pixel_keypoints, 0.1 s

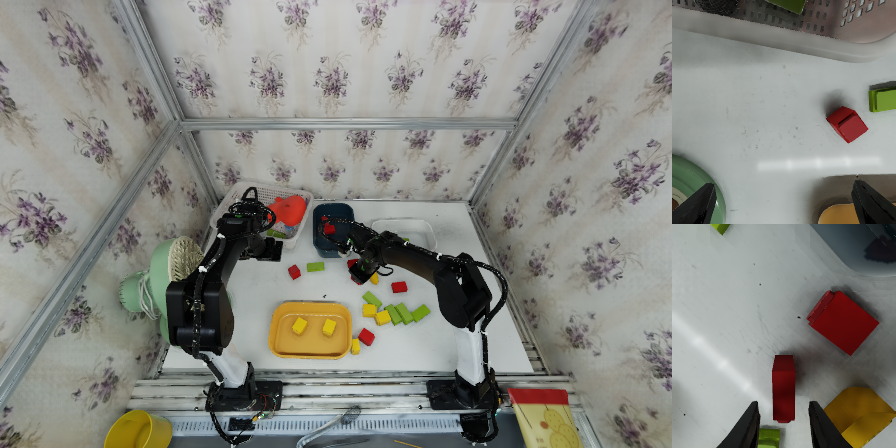R 80 179 951, -19 50 84, 67 -56 48, 32. L -236 105 886, 0 43 91, 100 4 -1, 89. Camera 889, 1 -64 -77

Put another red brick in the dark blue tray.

R531559513516587509526570514 L418528500444549500411547500
